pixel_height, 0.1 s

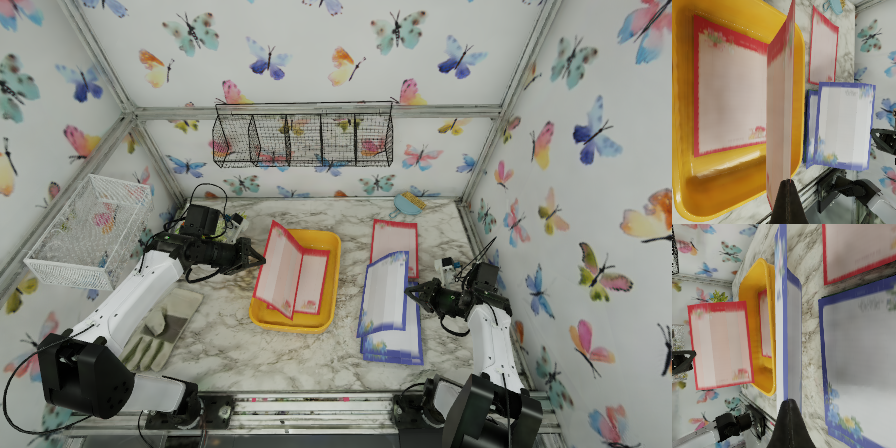R 189 729 367, -70 51 50, 53 84 -11, 2. L -203 670 429, 65 70 29, 74 -67 -7, 1. Camera 901, -1 77 63, 100 1 0

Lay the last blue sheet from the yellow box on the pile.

R411300143500497499498 L271259212502496503499
